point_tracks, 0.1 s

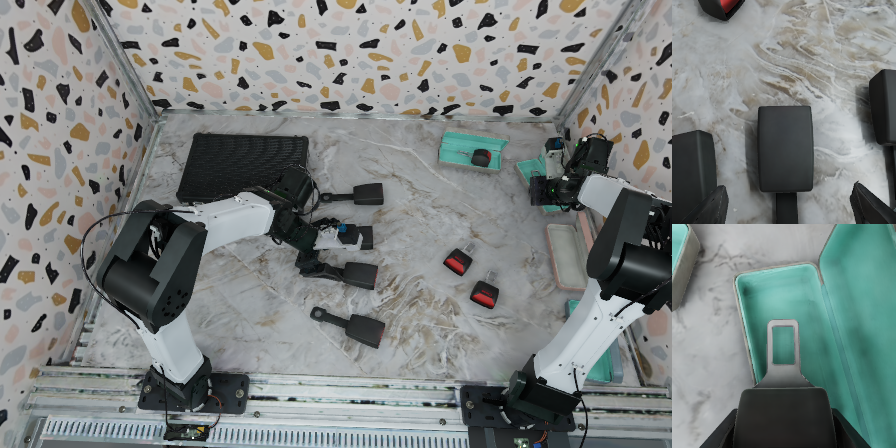R 503 -82 961, 10 -8 99, 99 -7 -11, 51. L 12 79 831, 72 50 48, -24 83 -51, 74. Camera 823, 0 -51 -86
0: (566.2, 189.6, 0.842)
1: (527.6, 191.3, 0.965)
2: (558.3, 188.9, 0.957)
10: (298.3, 233.5, 0.773)
11: (336.6, 281.6, 0.807)
12: (346.9, 242.5, 0.855)

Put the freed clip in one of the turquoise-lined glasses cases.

0: (570.8, 185.9, 0.842)
1: (542.4, 185.1, 0.962)
2: (555.7, 184.2, 0.958)
10: (298.1, 234.1, 0.774)
11: (336.0, 282.9, 0.808)
12: (346.4, 243.0, 0.857)
